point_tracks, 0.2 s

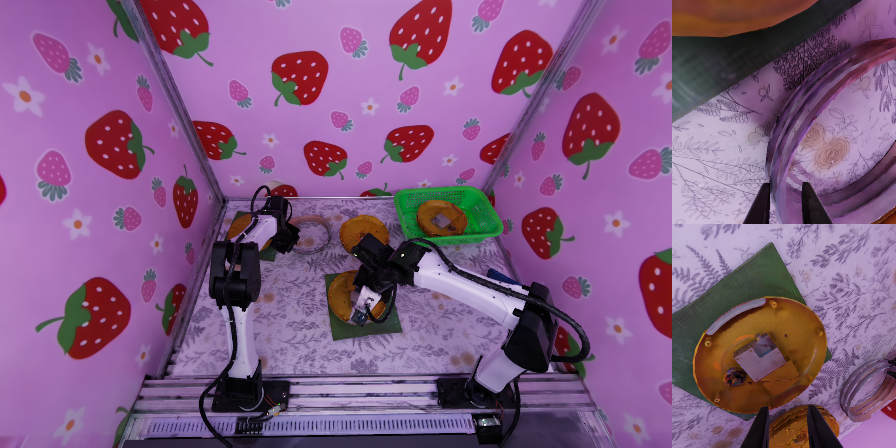R 74 195 773, -31 50 81, -86 -51 -2, 25. L -161 80 1013, 19 39 90, 53 -82 24, 21. Camera 874, 0 -64 -77
0: (380.7, 278.4, 0.676)
1: (368.7, 296.6, 0.774)
2: (355.1, 288.6, 0.773)
10: (281.0, 234.1, 0.904)
11: (296.0, 240.9, 1.018)
12: (289.8, 250.0, 1.008)

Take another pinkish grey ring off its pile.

0: (380.7, 278.4, 0.676)
1: (368.8, 296.7, 0.773)
2: (354.9, 288.5, 0.773)
10: (281.0, 234.1, 0.904)
11: (294.5, 243.0, 1.015)
12: (291.3, 247.9, 1.010)
